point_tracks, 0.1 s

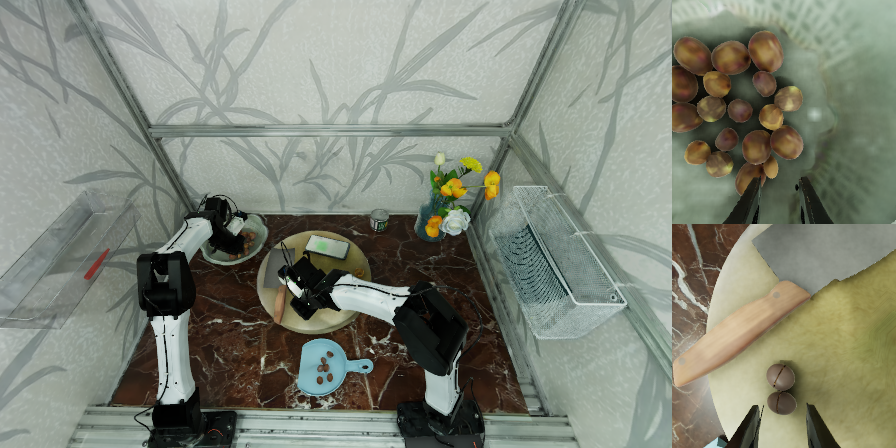R -98 232 863, -37 36 86, 62 -59 52, 35. L -350 91 1044, 13 41 90, 94 24 -25, 27. Camera 888, -2 -66 -75
0: (315.3, 296.4, 0.760)
1: (296.5, 309.4, 0.848)
2: (309.0, 295.8, 0.877)
10: (222.0, 237.1, 0.936)
11: (243.9, 251.1, 1.039)
12: (232.7, 247.7, 1.050)

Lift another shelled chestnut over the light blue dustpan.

0: (316.3, 300.3, 0.773)
1: (297.9, 313.1, 0.861)
2: (310.3, 299.5, 0.890)
10: (222.0, 237.1, 0.936)
11: (244.0, 251.2, 1.039)
12: (232.6, 247.6, 1.050)
